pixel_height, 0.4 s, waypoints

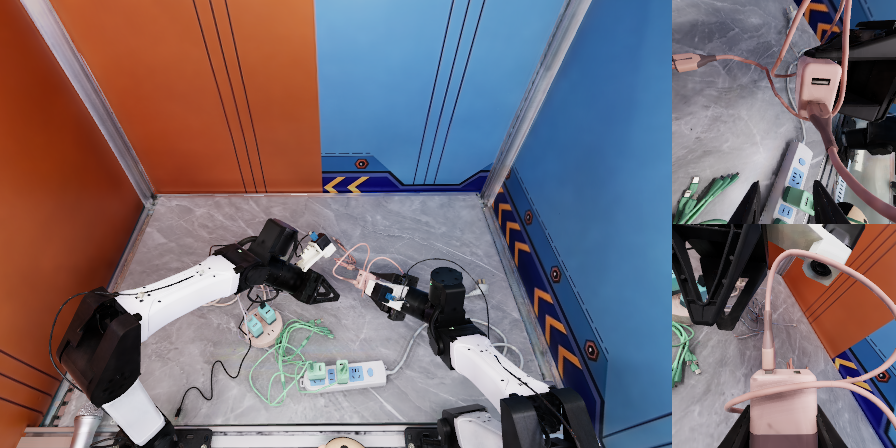R 81 703 423, -77 26 58, 36 -58 73, 39. L -16 705 397, 79 61 -2, 46 -62 -64, 38. Camera 875, 0 76 65, 100 0 0

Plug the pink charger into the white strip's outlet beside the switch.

R372284172500500500489 L333286198509501492501
